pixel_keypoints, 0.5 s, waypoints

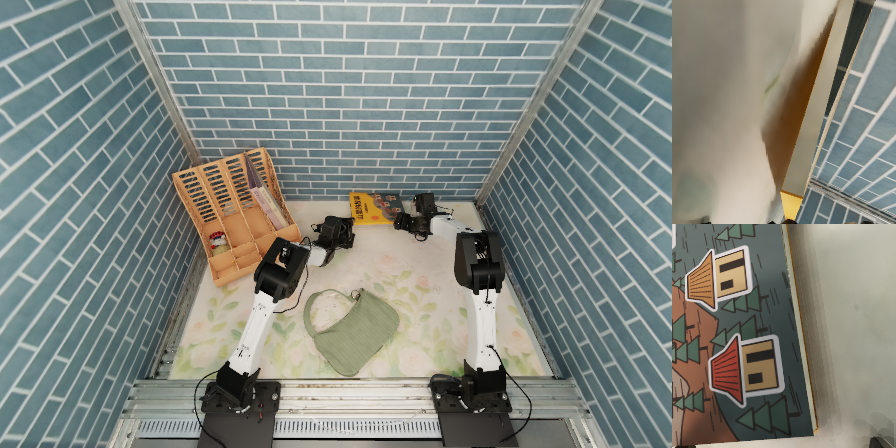R 279 9 1112, -19 8 98, 95 27 16, 79. L 63 14 1089, 53 -34 78, 0 -92 -40, 66. Camera 882, 1 -64 -77

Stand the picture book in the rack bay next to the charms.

R589491499560484493582499503 L500523500516488498516522502
